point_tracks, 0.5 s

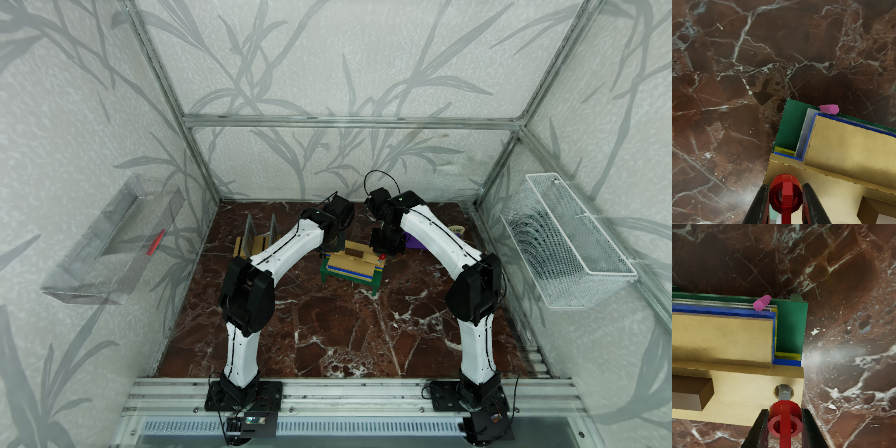R 147 96 860, -4 58 82, 97 21 -10, 21. L -23 71 898, 1 27 96, 100 0 -1, 21. Camera 886, 1 -64 -77
0: (390.6, 233.6, 0.762)
1: (376.4, 253.1, 0.862)
2: (389.2, 256.0, 0.858)
10: (327.8, 237.2, 0.783)
11: (335.3, 245.5, 0.898)
12: (322.9, 245.5, 0.898)

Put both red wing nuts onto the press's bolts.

0: (387.5, 236.5, 0.774)
1: (378.7, 257.0, 0.872)
2: (384.9, 258.4, 0.869)
10: (328.0, 238.1, 0.785)
11: (332.5, 246.6, 0.900)
12: (326.5, 246.4, 0.900)
